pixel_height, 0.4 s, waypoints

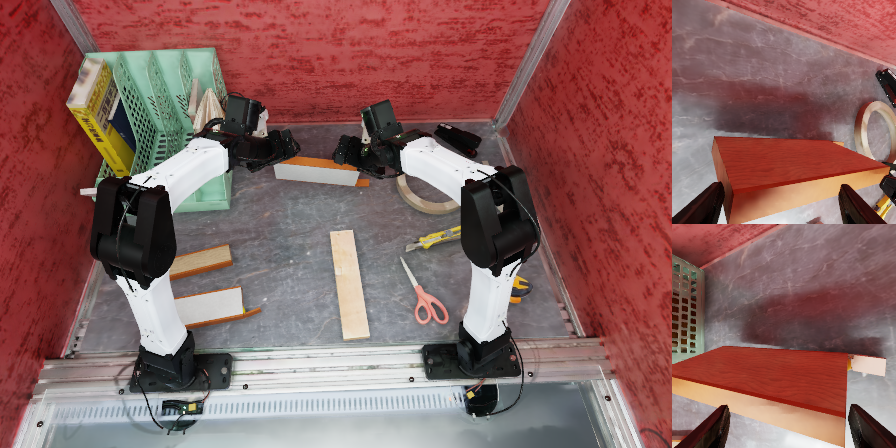R 42 699 625, -43 75 51, 87 49 1, 77. L -124 682 635, 41 71 58, 87 -49 -1, 77. Camera 848, 1 85 53, 100 -1 0

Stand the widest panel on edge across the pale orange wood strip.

R346166145475484501499 L286162151472515500499
